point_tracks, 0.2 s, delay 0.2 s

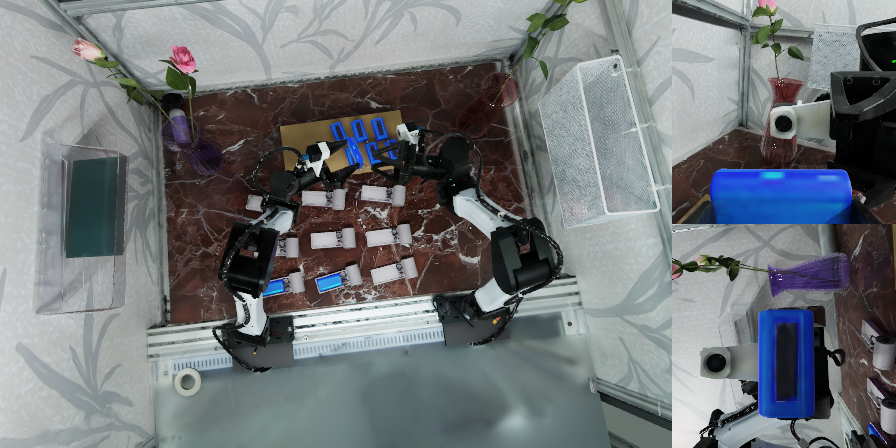R 103 -156 932, -99 -11 9, 6 28 96, 74. L 32 -175 941, 89 -45 -7, 41 87 -27, 68. Camera 1103, 0 -16 -99
0: (425.7, 166.1, 0.921)
1: (378.1, 152.7, 0.888)
2: (376.3, 169.4, 0.977)
10: (306.7, 176.5, 0.950)
11: (356.3, 169.3, 0.930)
12: (341.5, 140.7, 0.953)

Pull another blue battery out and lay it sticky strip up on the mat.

0: (425.3, 165.4, 0.917)
1: (377.8, 151.9, 0.881)
2: (375.4, 167.6, 0.971)
10: (306.4, 176.6, 0.946)
11: (355.0, 166.9, 0.926)
12: (342.3, 142.3, 0.945)
